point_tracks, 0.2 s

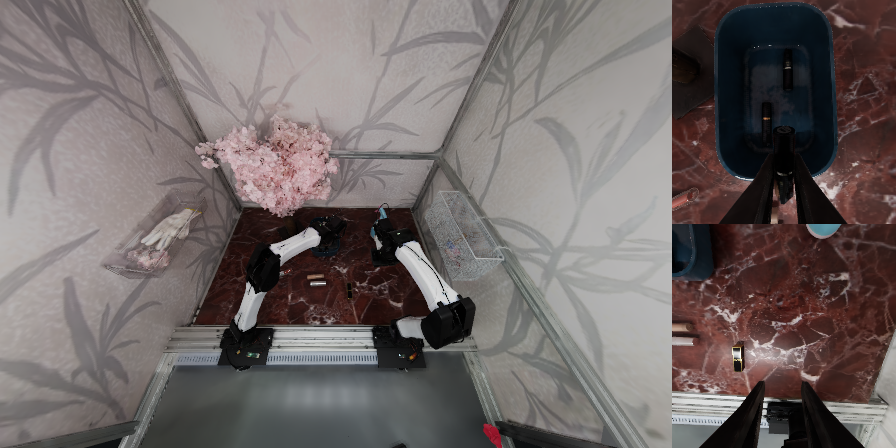R 185 161 793, -2 46 89, 100 -7 6, 40. L -48 94 952, -4 19 98, 100 1 4, 19. Camera 899, 2 -64 -77
0: (387.3, 252.7, 0.687)
1: (372.9, 262.7, 0.791)
2: (386.8, 261.5, 0.795)
10: (326.4, 239.9, 0.835)
11: (330.4, 242.5, 0.953)
12: (322.7, 242.5, 0.951)

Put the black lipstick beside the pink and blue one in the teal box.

0: (381.1, 255.0, 0.702)
1: (368.2, 264.0, 0.809)
2: (382.1, 263.4, 0.810)
10: (327.8, 237.8, 0.858)
11: (330.6, 239.3, 0.977)
12: (325.5, 239.4, 0.976)
